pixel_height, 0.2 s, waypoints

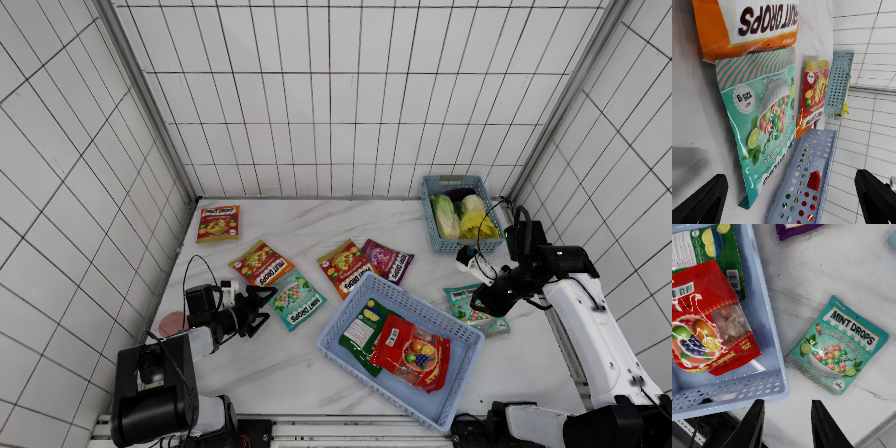R 323 697 365, -22 95 22, 75 2 66, 36. L -181 824 421, 70 42 58, 32 -91 27, 88. Camera 890, 0 76 65, 100 0 0

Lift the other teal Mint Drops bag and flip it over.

R480307191492500501501 L268307051494495504499
